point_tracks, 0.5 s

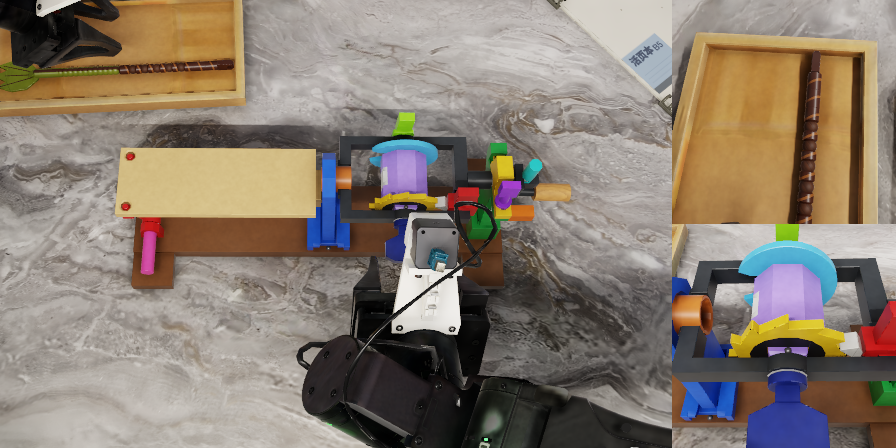R 63 42 747, -3 -63 77, 100 3 6, 58. L -232 -197 882, 66 11 74, 15 95 -27, 32. Camera 834, 3 -36 -93
0: (424.8, 380.2, 0.654)
1: (364.4, 271.4, 0.745)
2: (454.9, 273.4, 0.750)
10: (-5.0, -6.3, 0.793)
11: (109.5, 53.3, 0.875)
12: (105.4, 7.3, 0.889)

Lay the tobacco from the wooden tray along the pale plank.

0: (425.1, 380.0, 0.654)
1: (364.3, 271.2, 0.745)
2: (455.5, 273.2, 0.749)
10: (-6.5, 0.1, 0.816)
11: (103.1, 69.6, 0.890)
12: (104.7, 25.1, 0.910)
